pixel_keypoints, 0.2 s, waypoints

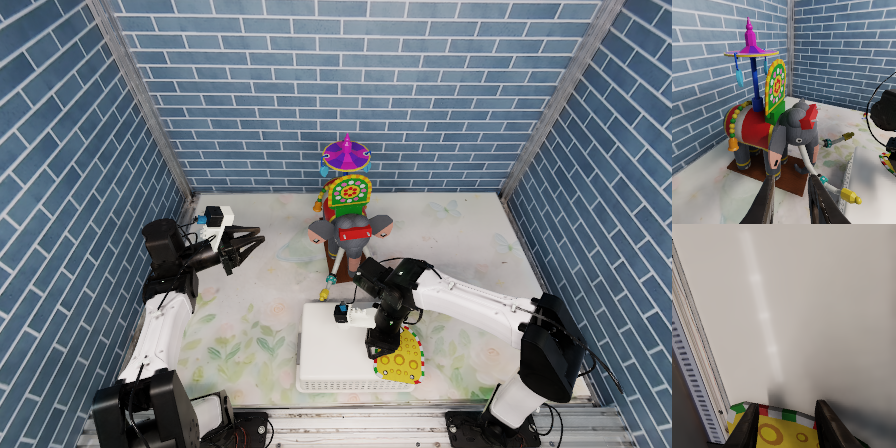R 88 287 775, -24 79 56, 18 -53 83, 40. L -176 26 733, 86 -34 38, 50 67 -55, 25. Camera 882, 1 -64 -77

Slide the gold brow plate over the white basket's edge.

R559635505543704497546669505 L366548500424526502419509497
